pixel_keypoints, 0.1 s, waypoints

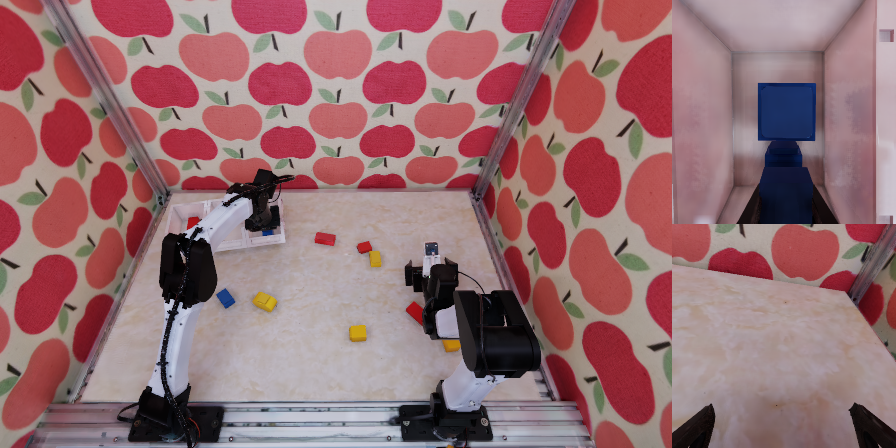R 266 112 947, 12 -48 87, 98 -8 -18, 94. L -222 5 1053, -5 29 96, 99 -12 9, 31. Camera 873, -1 -64 -77

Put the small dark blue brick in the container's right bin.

R598599500 L425485503442500504421504502
